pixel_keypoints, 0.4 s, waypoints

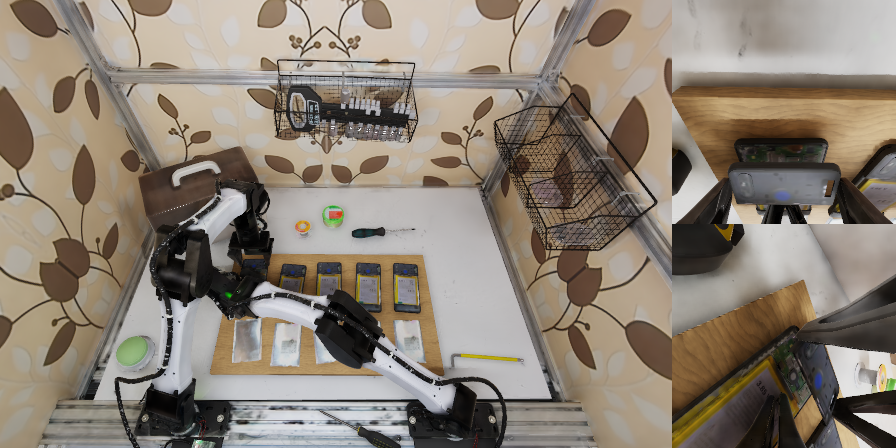R -236 156 963, -7 -17 98, 41 -90 -12, 3. L -235 108 979, 0 76 65, 100 -1 2, 72. Camera 894, 1 -61 -79

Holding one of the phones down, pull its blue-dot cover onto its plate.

R410605497417588498420577499 L411504486427551487409552487
